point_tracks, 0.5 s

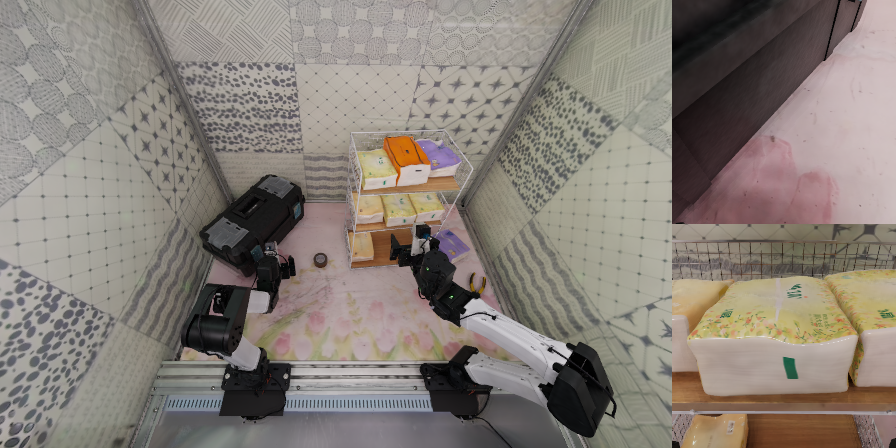R 225 39 772, -11 -68 72, 99 -9 6, 93. L -224 139 954, -7 -38 92, 100 -9 4, 93. Camera 892, 1 -63 -77
0: (421.8, 267.7, 0.685)
1: (390.3, 238.3, 0.768)
2: (425.5, 234.8, 0.775)
10: (273.0, 278.0, 0.844)
11: (292.7, 258.5, 0.957)
12: (263.3, 261.2, 0.952)

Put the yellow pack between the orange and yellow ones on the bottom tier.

0: (414.4, 251.6, 0.712)
1: (384.3, 223.3, 0.787)
2: (418.3, 219.8, 0.798)
